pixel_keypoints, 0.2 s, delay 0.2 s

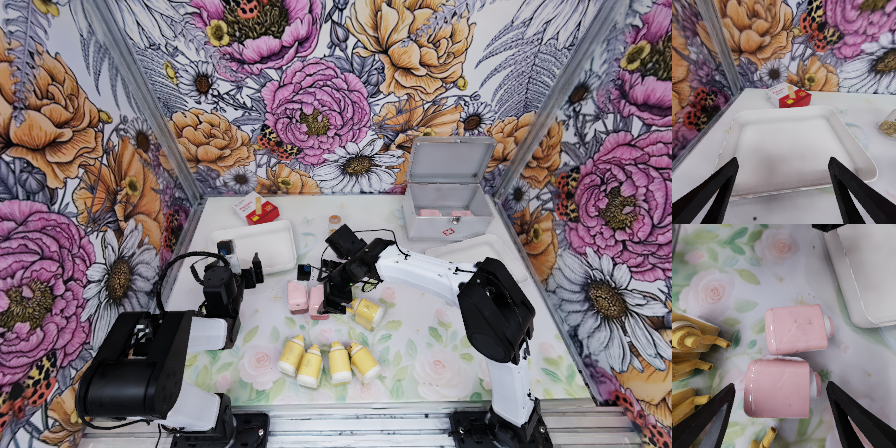R -39 189 775, -58 55 60, -5 -76 65, 93. L -271 97 810, -12 -55 83, 99 -9 8, 93. Camera 798, 0 -65 -76

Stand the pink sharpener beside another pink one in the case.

R511580516484639515484579518 L396599500425549500381555499
